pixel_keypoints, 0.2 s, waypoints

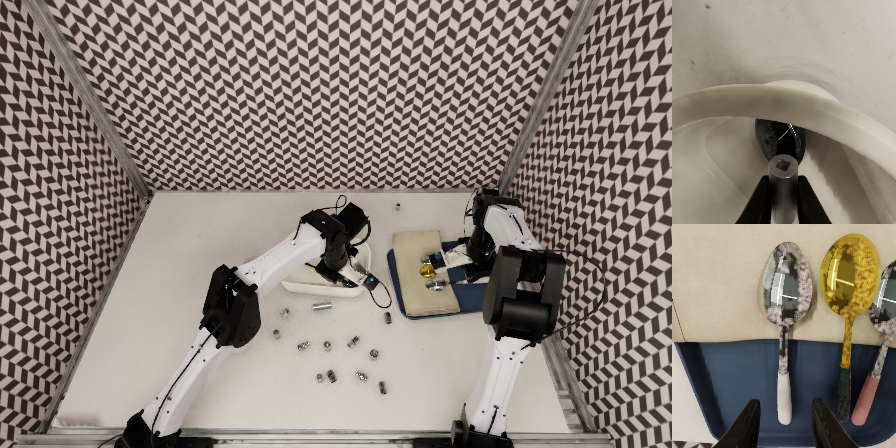R 339 125 953, 2 64 77, -13 -76 63, 35. L 14 130 978, 14 49 86, -58 74 -33, 16. Camera 877, -1 -64 -77

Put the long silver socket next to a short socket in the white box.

R644531500636588497627557502 L500544505502581504512560507
